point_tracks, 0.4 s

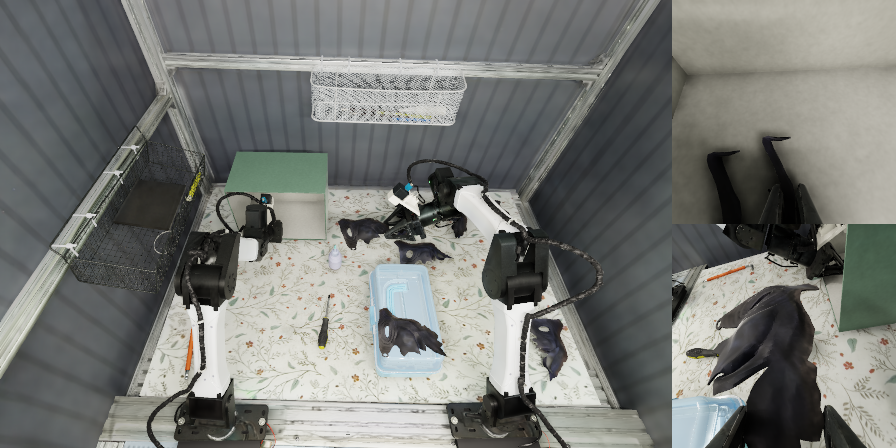R 144 13 895, -88 35 32, 4 -61 79, 46. L -213 1 1092, 6 -27 96, 100 7 -4, 7. Camera 877, 1 -62 -78
0: (431.4, 213.2, 0.857)
1: (389.6, 236.6, 0.869)
2: (387.6, 221.5, 0.921)
10: (262.2, 235.3, 0.976)
11: (276.1, 224.6, 1.091)
12: (268.0, 224.1, 1.092)

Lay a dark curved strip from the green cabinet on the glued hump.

0: (431.3, 213.2, 0.857)
1: (389.4, 235.3, 0.874)
2: (387.7, 222.7, 0.917)
10: (260.9, 234.7, 0.962)
11: (274.6, 224.4, 1.078)
12: (267.4, 223.9, 1.079)
